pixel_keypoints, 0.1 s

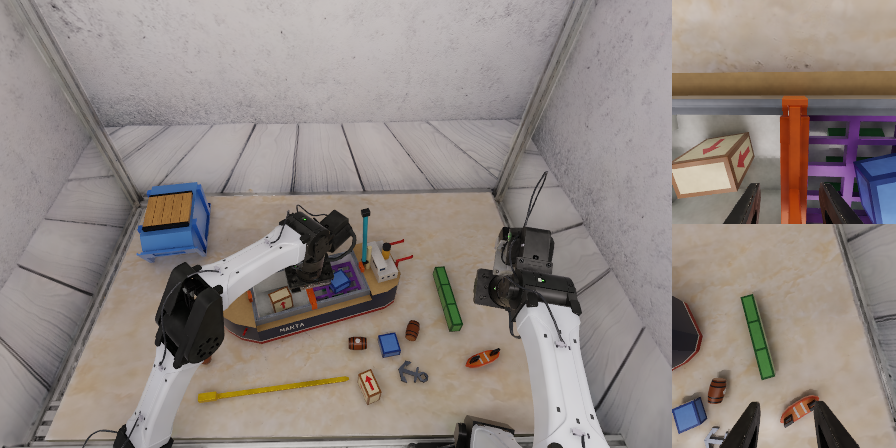R 315 132 768, 12 15 98, 98 15 -15, 41. L -69 142 912, -11 48 87, 96 -19 22, 39. Camera 865, -1 -66 -75

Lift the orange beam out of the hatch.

R675599500638592501673601500 L471555486482579488461587492
